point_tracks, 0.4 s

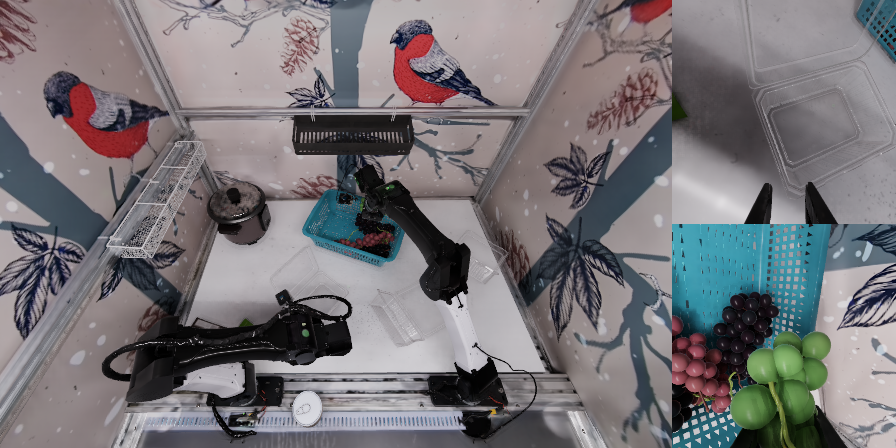R 129 -60 949, 8 3 100, 20 -98 1, 28. L -93 269 757, -15 2 99, 86 -49 14, 19. Camera 880, 0 -64 -77
0: (375.2, 203.4, 0.830)
1: (371.6, 213.6, 0.949)
2: (374.4, 200.1, 0.949)
10: (304.4, 338.0, 0.638)
11: (308.9, 317.0, 0.759)
12: (296.5, 324.7, 0.754)

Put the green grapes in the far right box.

0: (401.5, 204.8, 0.809)
1: (391.8, 218.3, 0.925)
2: (394.8, 206.7, 0.931)
10: (304.4, 338.1, 0.638)
11: (308.9, 317.0, 0.759)
12: (296.4, 324.7, 0.754)
